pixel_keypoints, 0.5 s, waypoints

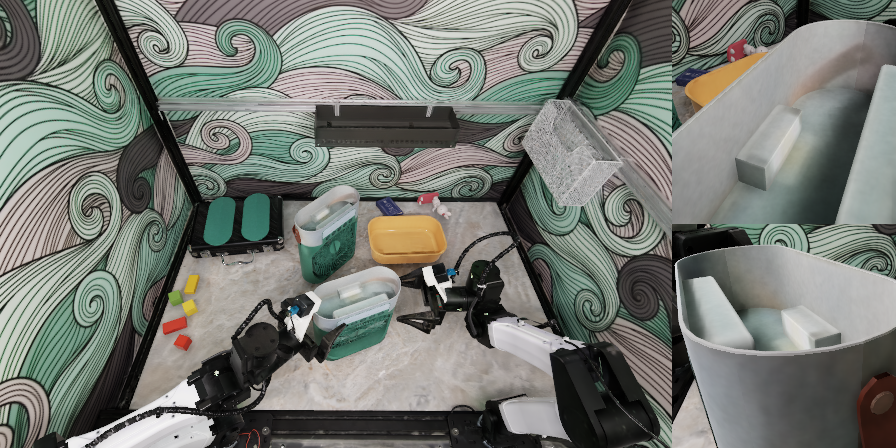R 147 173 750, -100 1 3, 1 -70 71, 93. L -24 193 706, 70 -38 61, 70 55 -45, 88. Camera 884, 1 -65 -76

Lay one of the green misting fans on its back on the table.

R606611498556639492552573486 L445685497506657499474611495
